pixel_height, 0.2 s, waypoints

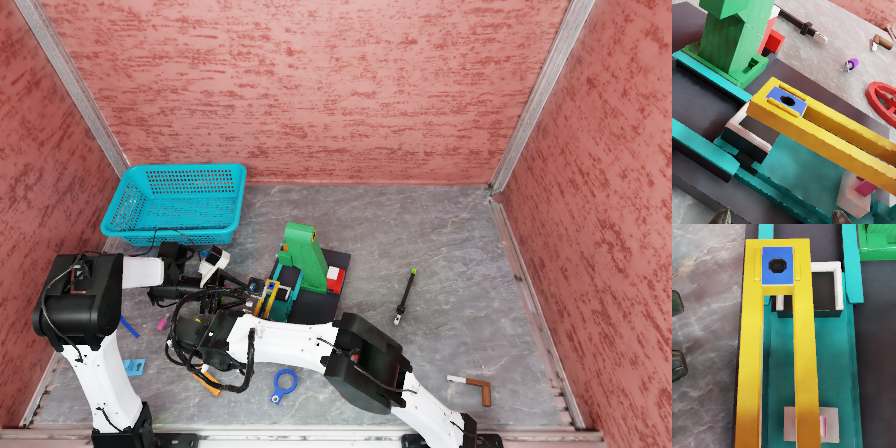R -168 795 365, 11 74 66, 97 6 -22, 32. L -217 814 446, 96 26 4, 15 -40 -91, 44. Camera 882, 1 78 63, 100 -1 0

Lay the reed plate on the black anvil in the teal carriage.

R263323085504502492495 L242293068500500500499
